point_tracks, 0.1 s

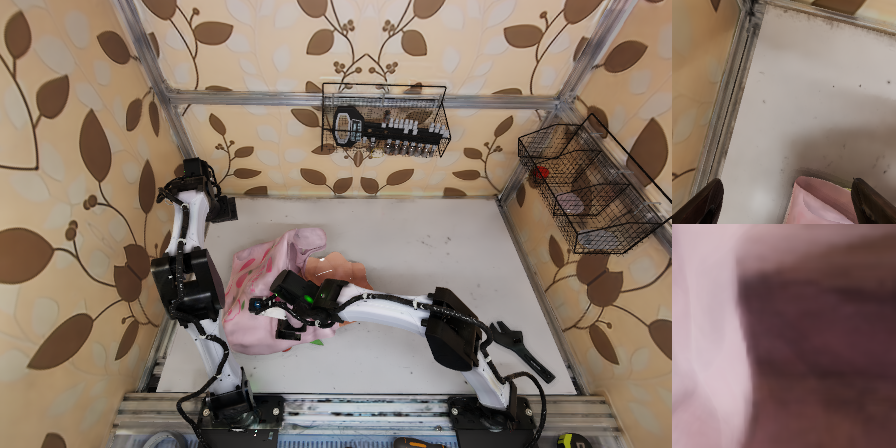R -146 239 853, -55 34 76, 2 -91 42, 90. L -352 -19 953, -12 23 97, 97 -19 16, 86. Camera 917, 1 -63 -77
0: (302.4, 307.9, 0.762)
1: (279.1, 335.9, 0.830)
2: (283.0, 293.6, 0.876)
10: (206.2, 206.1, 0.837)
11: (235.3, 214.2, 0.962)
12: (198.6, 220.7, 0.945)

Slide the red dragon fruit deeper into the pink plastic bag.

0: (292.4, 315.4, 0.785)
1: (272.0, 342.6, 0.855)
2: (276.6, 300.7, 0.902)
10: (206.2, 206.1, 0.837)
11: (235.4, 214.2, 0.962)
12: (198.6, 220.7, 0.944)
